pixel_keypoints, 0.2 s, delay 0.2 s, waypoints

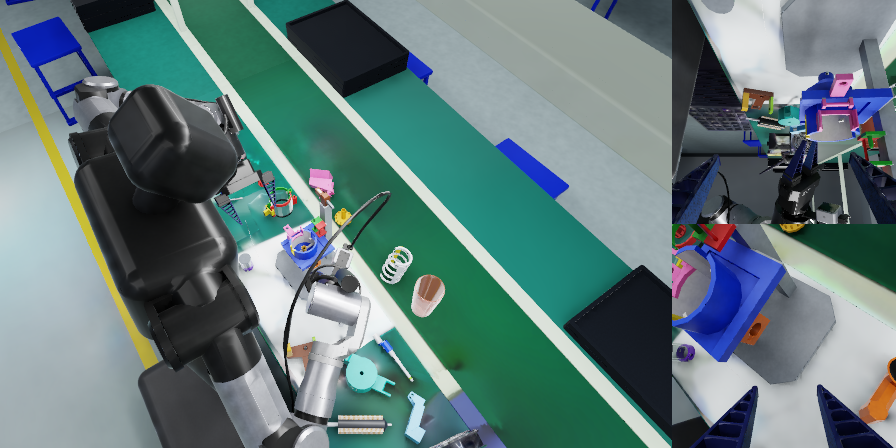R -26 155 1160, -11 -10 99, 92 38 14, 47. L -216 -30 1198, 38 87 31, 82 -47 32, 103. Camera 1228, 0 -53 -84

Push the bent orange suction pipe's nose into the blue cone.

R496609502487592507506611498 L402424500440469499403498501
